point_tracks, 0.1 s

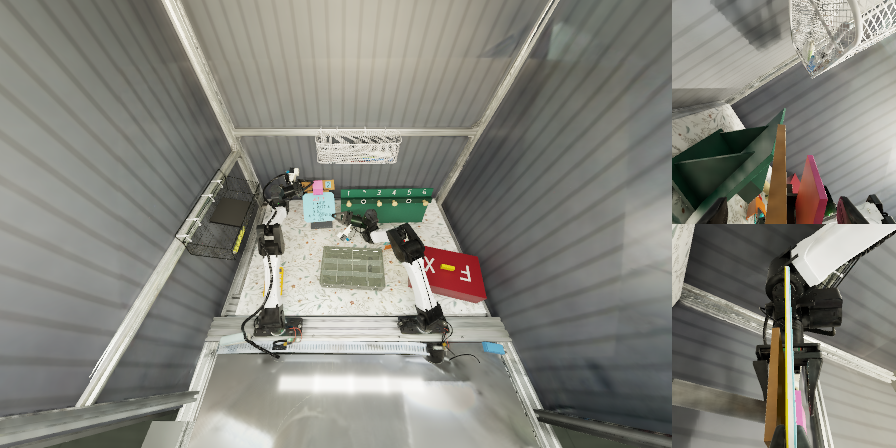R -11 -42 955, -97 -24 2, 2 -13 -99, 4. L -126 -204 973, 95 -31 5, 3 -9 -100, 58. Camera 897, -2 -61 -79
0: (356.9, 221.3, 0.953)
1: (333.9, 216.1, 0.967)
2: (333.9, 215.3, 0.943)
10: (289.3, 191.7, 0.966)
11: (310.8, 182.3, 0.934)
12: (312.4, 186.8, 1.012)

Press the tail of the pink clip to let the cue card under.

0: (357.3, 220.4, 0.952)
1: (334.5, 214.5, 0.965)
2: (334.5, 213.8, 0.945)
10: (289.2, 190.5, 0.957)
11: (310.6, 180.3, 0.914)
12: (312.7, 186.0, 1.010)
